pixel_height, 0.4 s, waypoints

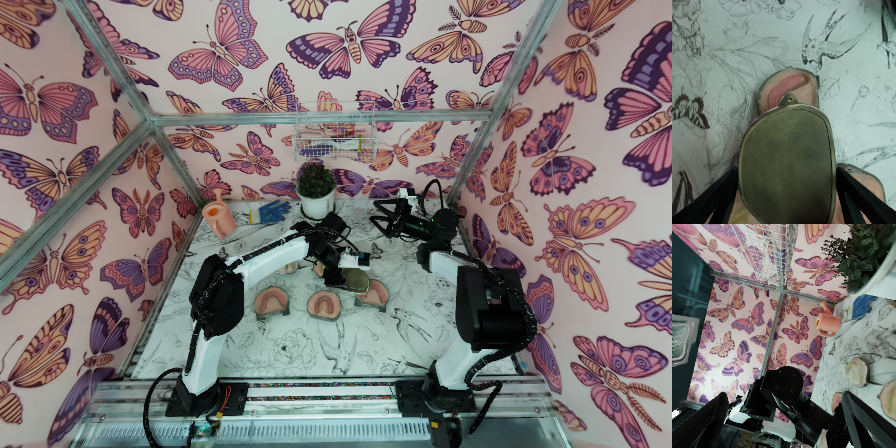R 112 520 473, -91 -11 39, -1 97 24, 95. L 36 698 358, 55 82 -12, -21 0 -98, 82. Camera 798, -1 77 64, 100 1 0

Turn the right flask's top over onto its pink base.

R376212279500501499500 L362281090500500500478
